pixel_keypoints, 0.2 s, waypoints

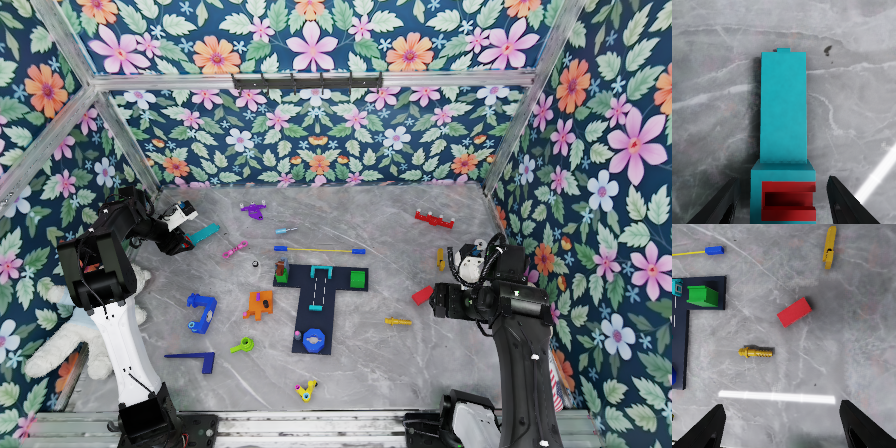R 249 168 757, -18 19 97, 98 12 15, 82. L -457 49 1064, 39 28 88, 64 60 -48, 63. Camera 883, -1 -62 -78

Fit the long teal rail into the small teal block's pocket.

R646618500591613499637619501 L317509500356536502346513498
